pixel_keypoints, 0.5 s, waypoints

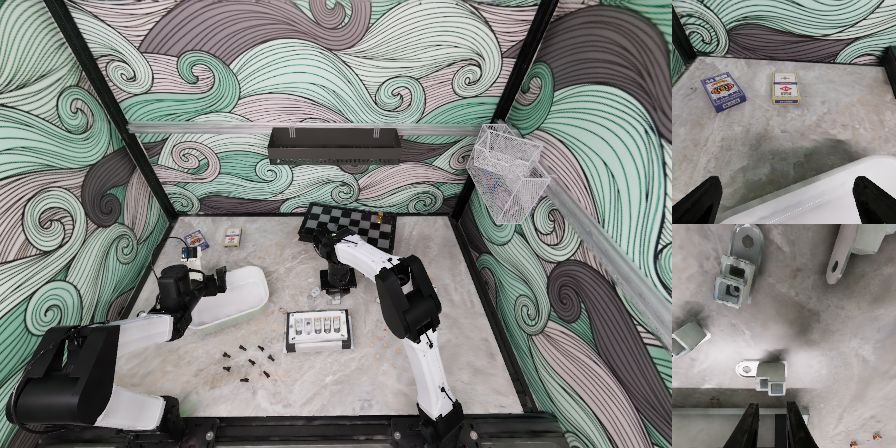R 4 215 910, -2 69 72, 99 -6 9, 20. L -382 141 888, -2 -35 94, 100 -6 0, 91. Camera 854, 1 -69 -72

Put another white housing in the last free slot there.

R503573509497606509507604508 L356604500
